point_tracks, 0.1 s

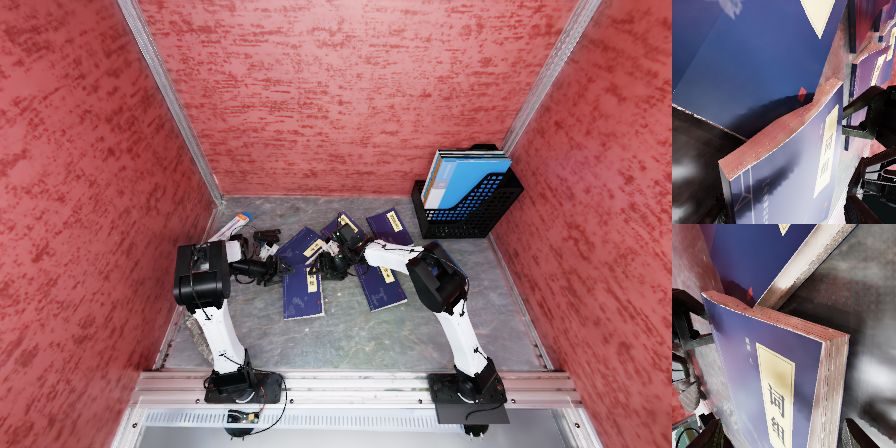R -63 175 938, -74 48 46, 66 40 64, 60. L -169 176 939, 82 28 50, 56 -55 -62, 60. Camera 883, 1 -63 -78
0: (344.0, 259.9, 0.883)
1: (309.3, 271.3, 0.912)
2: (325.6, 277.7, 0.964)
10: (253.6, 268.3, 0.878)
11: (292.6, 269.9, 0.914)
12: (282.2, 279.8, 0.963)

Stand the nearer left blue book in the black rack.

0: (348.1, 260.1, 0.895)
1: (313.3, 270.6, 0.921)
2: (328.5, 278.0, 0.972)
10: (253.4, 268.4, 0.881)
11: (292.3, 270.8, 0.915)
12: (281.9, 281.2, 0.963)
